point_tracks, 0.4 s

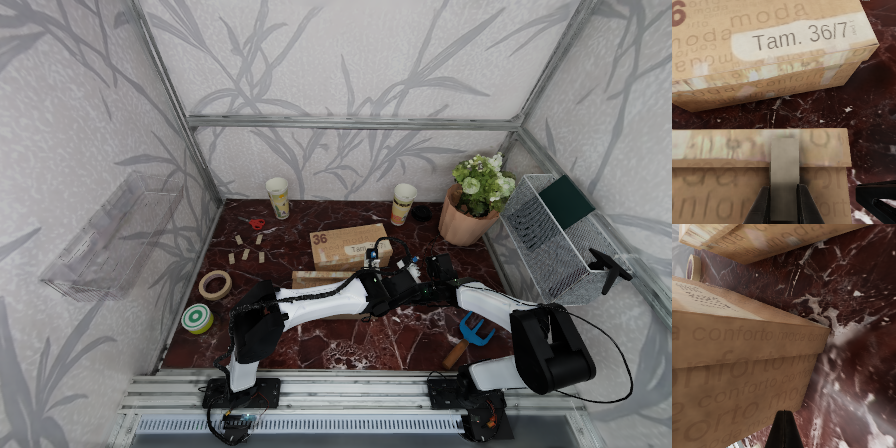R 175 229 866, -77 27 58, 64 27 72, 0. L 93 179 817, -3 -3 100, 100 2 3, 16. Camera 879, 1 -65 -76
0: (428.2, 291.9, 0.796)
1: (389.9, 296.5, 0.858)
2: (393.0, 296.9, 0.873)
10: (373.7, 295.9, 0.697)
11: (373.2, 284.2, 0.818)
12: (361.0, 284.0, 0.817)

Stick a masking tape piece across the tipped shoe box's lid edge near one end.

0: (428.1, 291.9, 0.796)
1: (389.9, 296.5, 0.859)
2: (393.0, 296.9, 0.873)
10: (373.6, 297.1, 0.703)
11: (372.5, 285.3, 0.823)
12: (361.9, 285.1, 0.822)
